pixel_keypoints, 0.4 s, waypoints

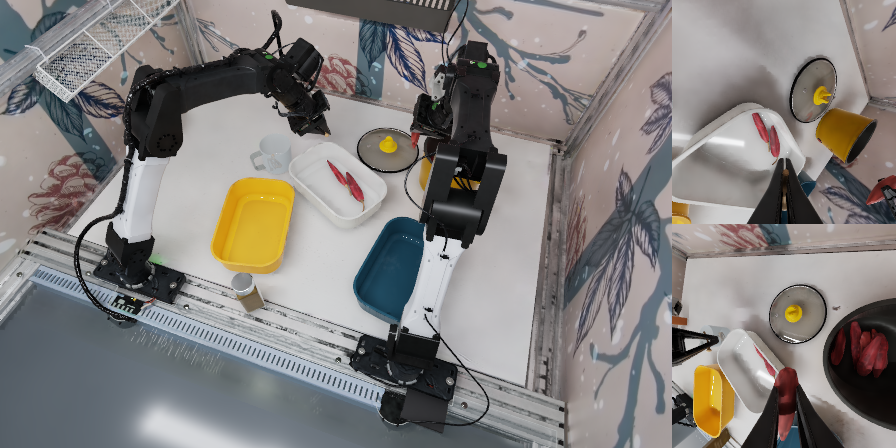R 184 -215 919, -33 10 94, 92 26 30, 18. L -25 -230 1006, 50 36 78, 82 -48 -30, 4. Camera 842, 0 -56 -83

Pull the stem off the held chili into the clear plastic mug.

R637340551608369555620372546 L439315512445364529439368517
